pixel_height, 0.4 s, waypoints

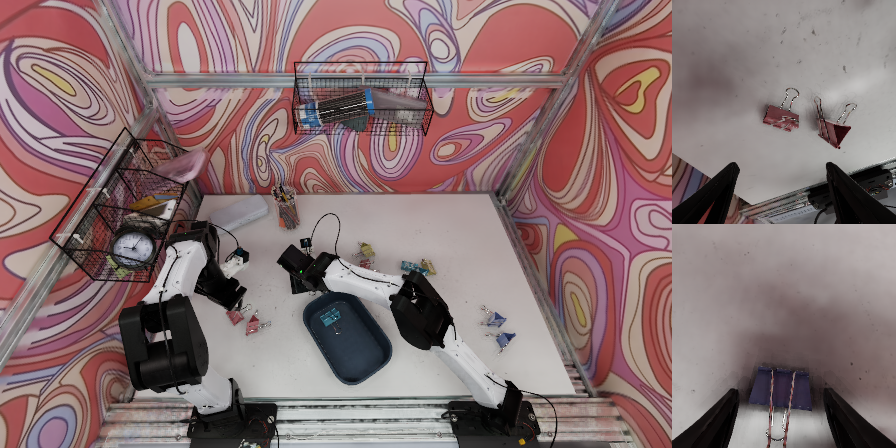R -76 860 492, -10 87 49, 98 -1 22, 76. L -294 782 384, 4 100 -3, 89 -5 -46, 78. Camera 884, 0 77 64, 100 0 0

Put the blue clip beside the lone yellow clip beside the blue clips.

R312279018499498500501 L225300102500500500500
